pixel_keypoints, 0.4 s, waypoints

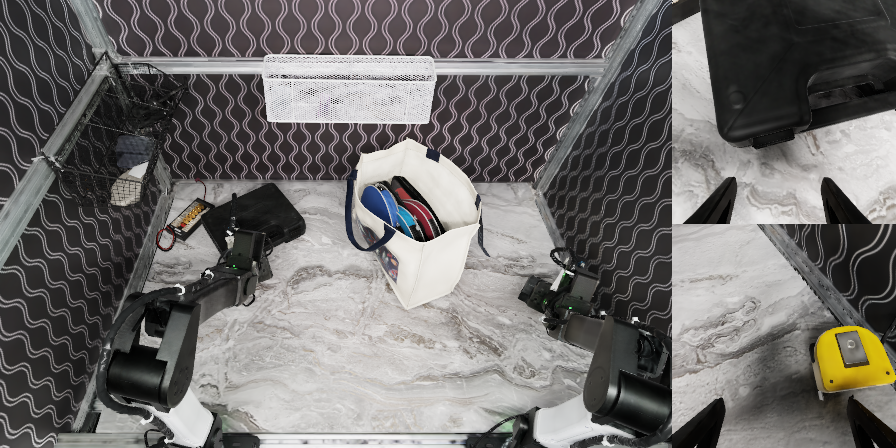R 514 169 948, 32 -9 94, 87 43 -26, 89. L -220 107 968, -18 -2 98, 94 -29 17, 63. Camera 888, 1 -62 -78

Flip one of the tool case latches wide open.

R750619481720590485763625474 L413542516423550512397569499
